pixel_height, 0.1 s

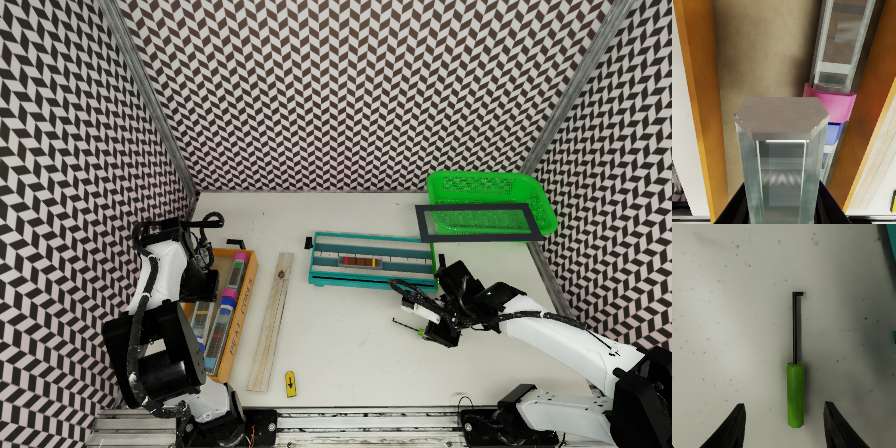R 234 800 332, -29 94 18, 41 -5 91, 48. L -316 761 387, 0 100 6, 100 0 2, 37. Camera 883, 0 77 63, 100 -1 0

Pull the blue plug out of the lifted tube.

R421333097501502514505 L215293138499478500488
